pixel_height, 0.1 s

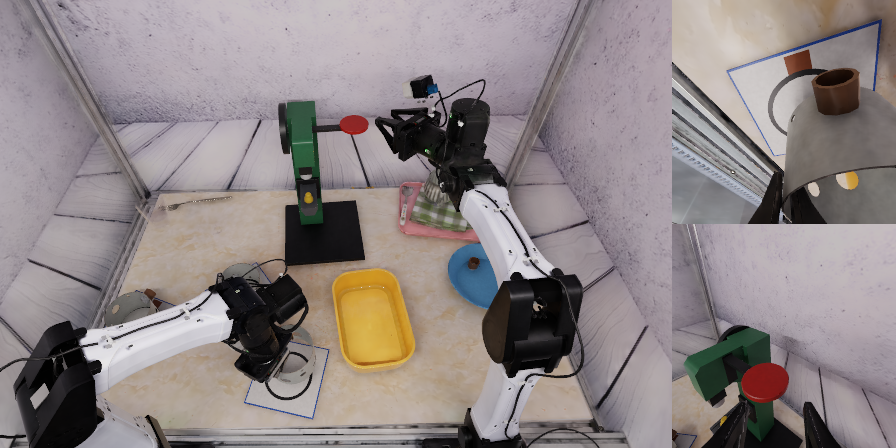R 99 452 667, -67 4 74, 75 0 67, 39. L -137 772 279, 12 99 -10, 49 3 87, 4. Camera 875, -1 76 65, 100 2 0

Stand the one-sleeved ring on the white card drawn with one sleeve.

R389119423500500500501 L269377102495501505496
